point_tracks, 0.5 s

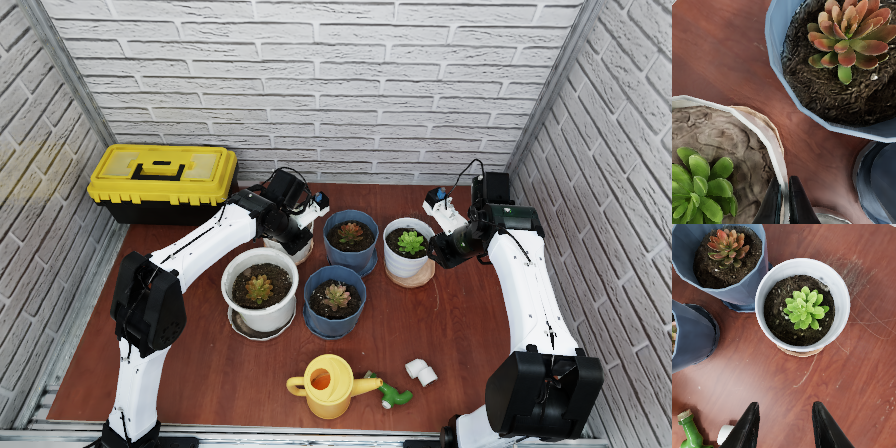R 218 55 820, -26 22 94, 87 -37 33, 39. L -82 38 952, 31 27 91, 63 66 -41, 5. Camera 896, 1 -62 -79
0: (473.0, 239.7, 0.707)
1: (428.3, 255.7, 0.810)
2: (450.3, 244.6, 0.829)
10: (280.9, 226.3, 0.843)
11: (305.5, 242.9, 0.947)
12: (299.5, 236.0, 0.957)

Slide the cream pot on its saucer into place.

0: (473.1, 239.7, 0.707)
1: (428.2, 255.7, 0.810)
2: (450.4, 244.6, 0.829)
10: (280.2, 225.9, 0.841)
11: (304.1, 242.6, 0.946)
12: (299.3, 237.1, 0.954)
